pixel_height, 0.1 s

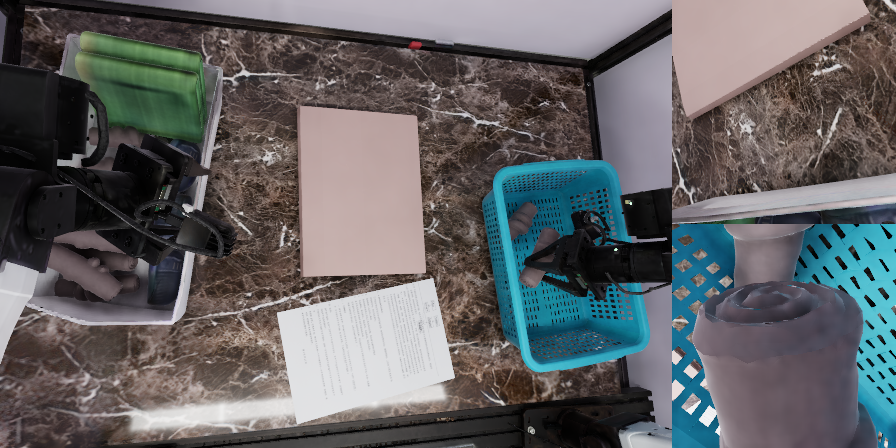R 486 595 20, -38 92 -2, 76 30 -58, 32. L -70 505 94, 57 81 17, -30 40 -87, 80. Camera 702, 22 97 14, 98 -22 0

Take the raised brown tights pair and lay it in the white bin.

R545267158505494522468 L215199208513511486501
